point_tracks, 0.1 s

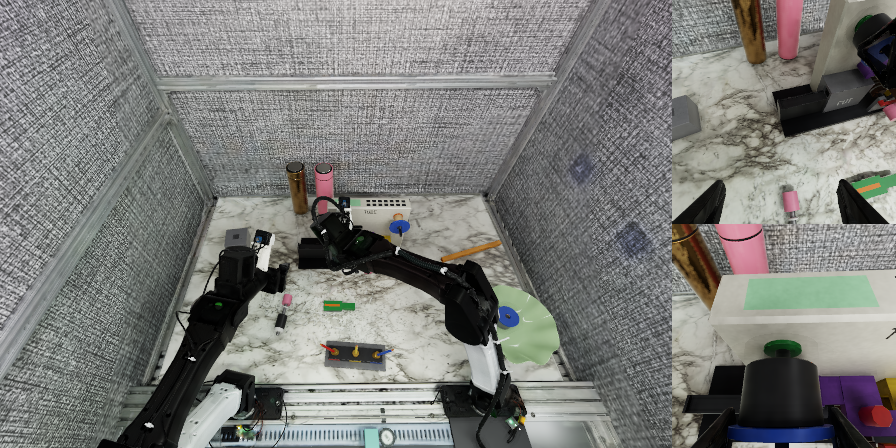R 17 17 881, -2 -29 96, 100 4 3, 62. L -168 105 780, 23 -25 94, 96 21 -18, 76. Camera 887, -1 -63 -78
0: (343.1, 243.9, 0.766)
1: (328.0, 229.3, 0.880)
2: (355.1, 230.3, 0.882)
10: (250.0, 283.7, 0.668)
11: (289.7, 267.9, 0.772)
12: (256.2, 259.4, 0.789)

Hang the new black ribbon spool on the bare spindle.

0: (341.5, 242.4, 0.770)
1: (334.7, 228.6, 0.885)
2: (348.1, 228.6, 0.885)
10: (250.0, 283.7, 0.668)
11: (289.8, 267.9, 0.772)
12: (256.1, 259.4, 0.789)
